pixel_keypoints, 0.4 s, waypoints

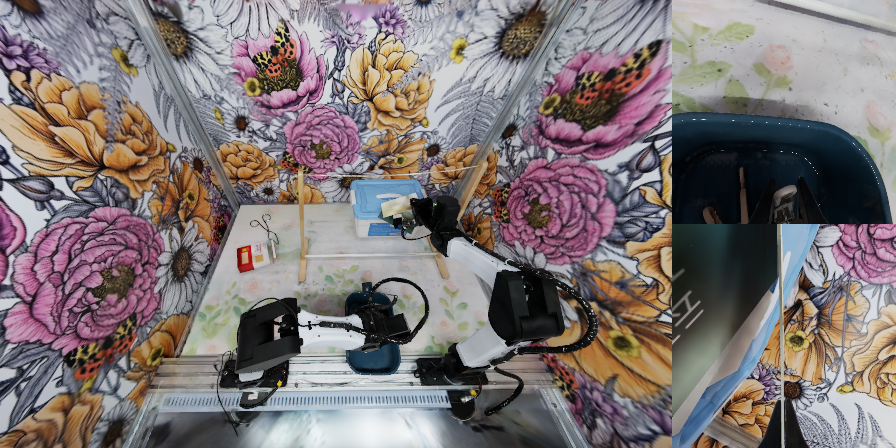R 299 -89 800, -18 -57 80, -42 -69 -59, 2. L 130 292 724, 18 -5 98, 97 -17 -19, 17. Camera 795, 0 -65 -76

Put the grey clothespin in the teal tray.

R594491500578476518575455481 L537651500546622497529625503
